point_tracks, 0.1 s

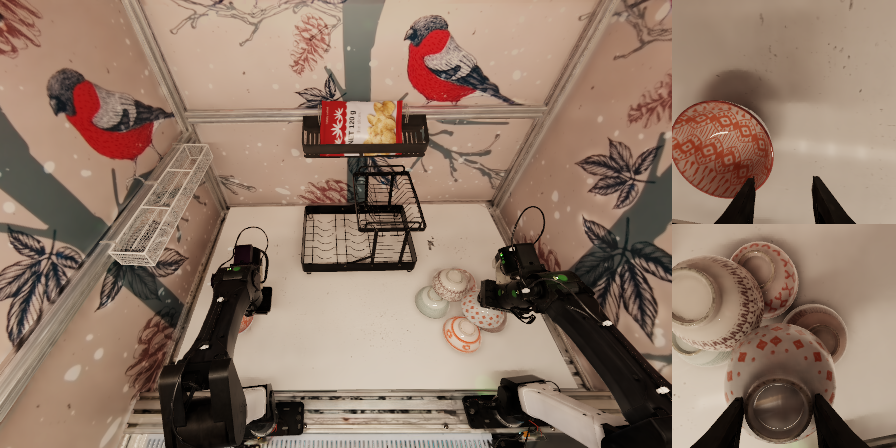R 415 204 754, 6 35 93, 98 17 -12, 46. L -230 235 797, -13 49 86, 99 4 13, 38. Camera 855, -2 -66 -75
0: (514.4, 294.6, 0.642)
1: (477.7, 297.5, 0.758)
2: (503.3, 302.4, 0.750)
10: (249.5, 295.2, 0.694)
11: (265.5, 306.9, 0.801)
12: (244.7, 306.8, 0.794)

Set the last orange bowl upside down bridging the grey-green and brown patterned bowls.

0: (514.9, 298.2, 0.643)
1: (488.9, 303.5, 0.755)
2: (496.8, 305.1, 0.751)
10: (248.1, 299.2, 0.702)
11: (260.4, 312.6, 0.806)
12: (239.5, 311.8, 0.795)
